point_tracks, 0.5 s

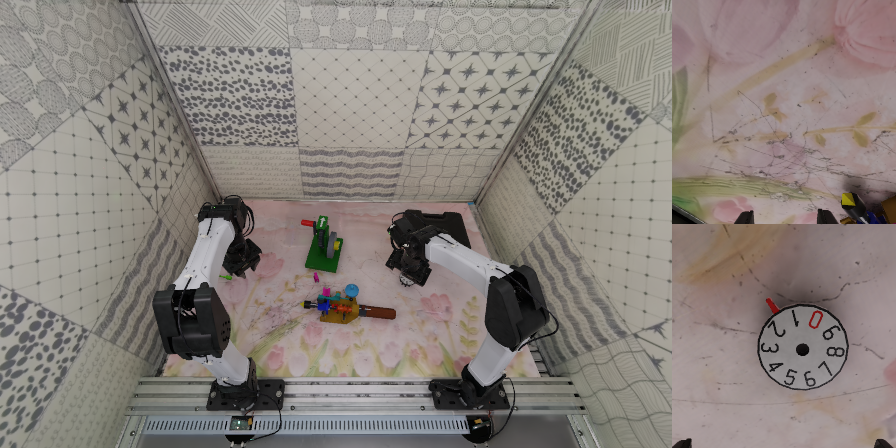R 228 164 893, 6 49 87, 82 47 -32, 78. L -263 140 807, 0 64 77, 68 -56 47, 32. Camera 888, 2 -64 -77
0: (412.0, 259.9, 0.789)
1: (391.9, 266.0, 0.909)
2: (418.9, 281.8, 0.878)
10: (236.4, 247.8, 0.715)
11: (254.8, 265.6, 0.819)
12: (240.1, 276.8, 0.794)

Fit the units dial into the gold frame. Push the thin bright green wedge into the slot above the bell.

0: (419.8, 249.9, 0.814)
1: (397.7, 262.3, 0.925)
2: (424.3, 278.3, 0.888)
10: (215.9, 247.3, 0.803)
11: (232.1, 261.1, 0.912)
12: (223.7, 274.0, 0.882)
